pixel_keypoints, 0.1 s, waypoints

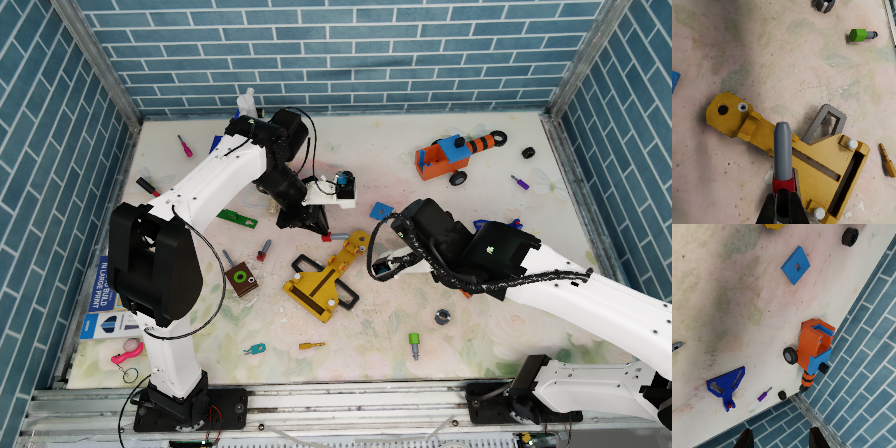R 174 19 735, 6 -21 97, -41 -90 -17, 31. L -25 8 788, 53 60 60, -13 76 -64, 8. Camera 833, -1 -51 -86

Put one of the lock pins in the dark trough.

R626552484618557485606513494 L452487493477557503481545494
